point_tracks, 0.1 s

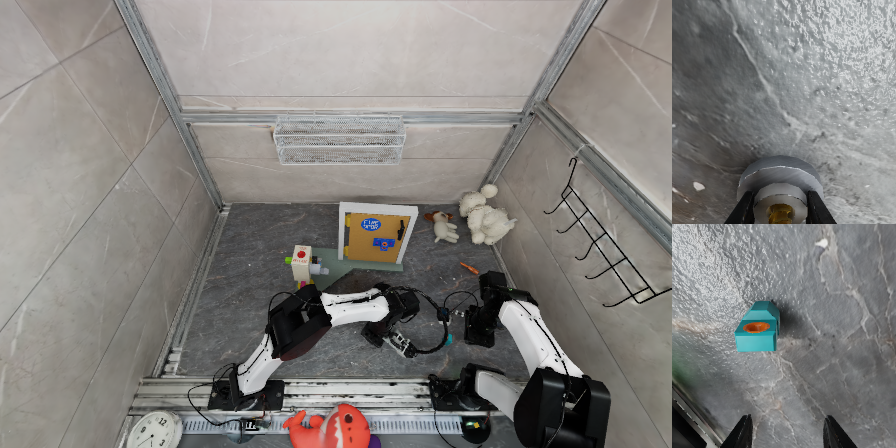R 399 331 810, 0 64 77, 33 -73 60, 44. L 125 351 853, -2 64 77, -63 59 -51, 29. Camera 901, 0 -64 -77
0: (486.7, 320.0, 0.718)
1: (469.3, 345.4, 0.791)
2: (470.0, 324.6, 0.830)
10: (381.4, 321.5, 0.761)
11: (371.3, 341.8, 0.840)
12: (380.0, 329.3, 0.865)

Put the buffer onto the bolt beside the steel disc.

0: (486.7, 320.0, 0.718)
1: (469.2, 345.4, 0.791)
2: (469.9, 324.6, 0.830)
10: (381.0, 321.1, 0.761)
11: (370.3, 342.8, 0.838)
12: (381.0, 327.5, 0.868)
